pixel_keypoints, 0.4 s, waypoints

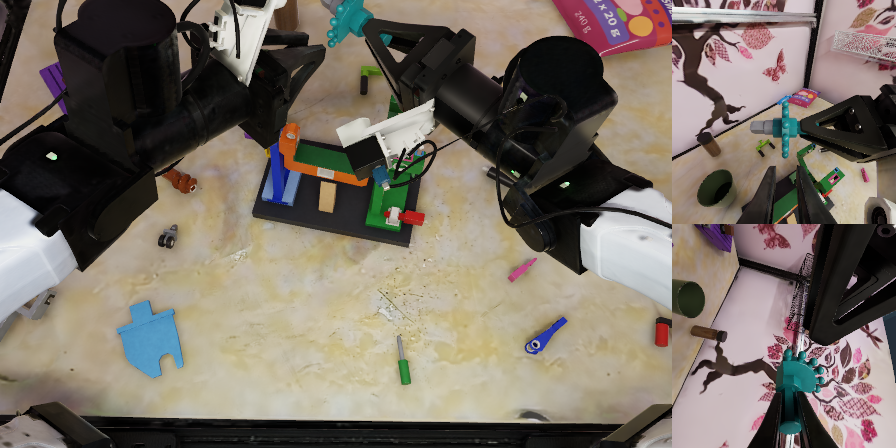R 42 -178 532, -71 -64 29, -19 -23 -96, 15. L -30 -159 512, 68 -53 51, 71 64 -30, 19. Camera 712, -1 -41 -91

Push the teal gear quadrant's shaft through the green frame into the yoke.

R655332475555236469552218496 L360312473485259478453219482
